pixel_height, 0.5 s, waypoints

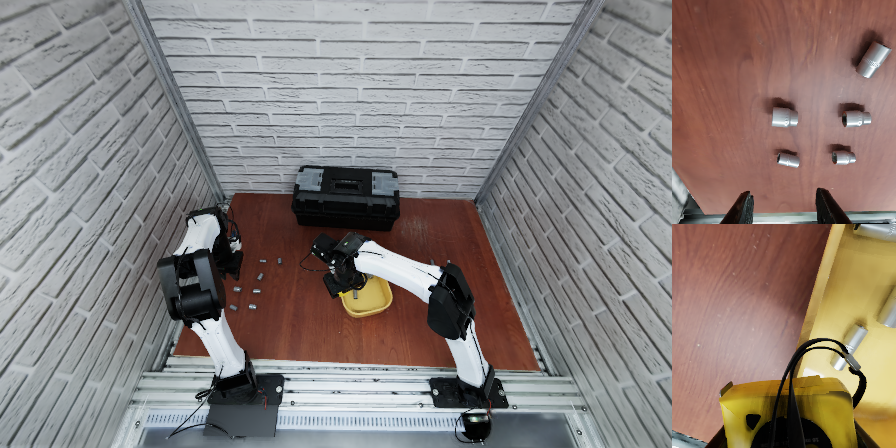R 27 784 373, -4 100 6, 89 1 45, 57. L -335 793 419, -1 98 -20, 100 0 -4, 39. Camera 891, 1 78 63, 100 -1 0

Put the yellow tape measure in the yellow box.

R369293086489489499489 L230277098500500500501
